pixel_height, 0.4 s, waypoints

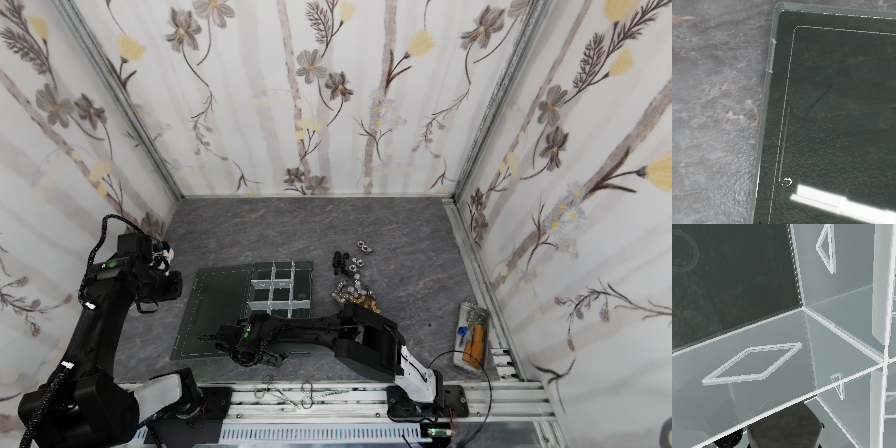R -160 840 273, 5 92 38, 17 -38 91, 15. L -441 725 366, -5 95 32, 99 0 17, 20. Camera 887, 0 77 64, 100 0 0

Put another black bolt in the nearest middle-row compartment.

R279338040504499500485 L174291162500500500499
